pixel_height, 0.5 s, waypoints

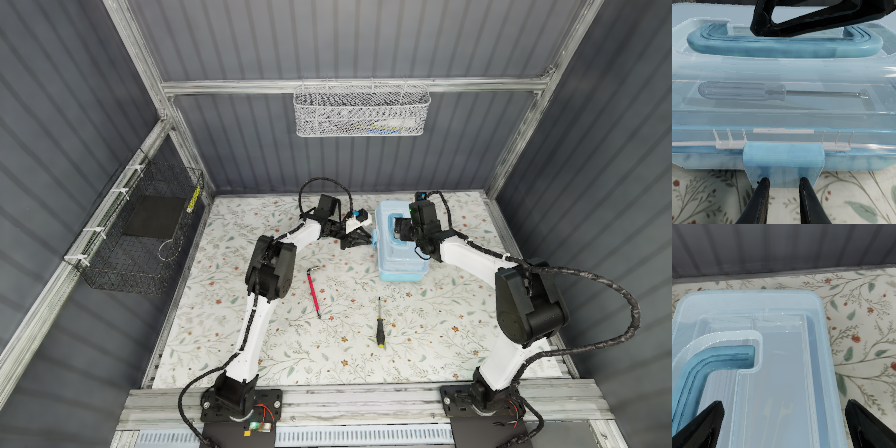R 236 750 604, 3 63 78, 100 2 -5, 83. L 95 816 598, 91 41 -3, -2 -3 -100, 18. Camera 884, -1 77 63, 100 2 0

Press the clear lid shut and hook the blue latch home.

R409232110490497499499 L372241055499500502499
